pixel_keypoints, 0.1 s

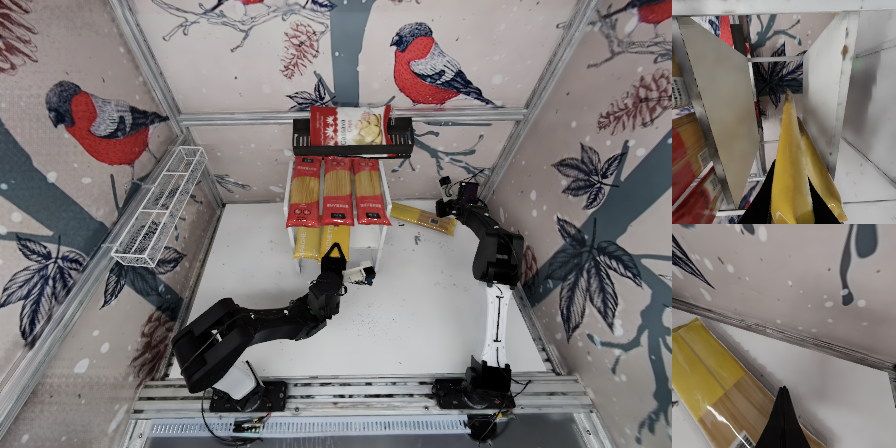R 420 -83 1131, -17 -20 96, 95 -27 12, 0. L 1 72 809, 11 -74 66, -3 66 75, 17. Camera 900, -1 -64 -77

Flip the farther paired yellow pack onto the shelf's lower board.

R620477511599473510604471510 L496586508500533493500527508
